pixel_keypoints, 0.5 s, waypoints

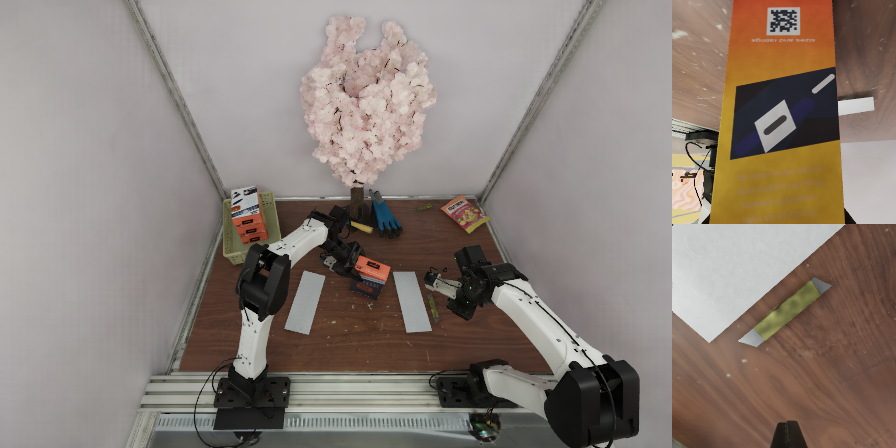R 351 240 802, 2 50 86, 57 -72 40, 1. L 84 154 868, 67 66 35, 41 -72 57, 50. Camera 887, -2 -64 -77

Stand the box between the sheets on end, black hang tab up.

R634604500615627498620614502 L501541508531563496524587500
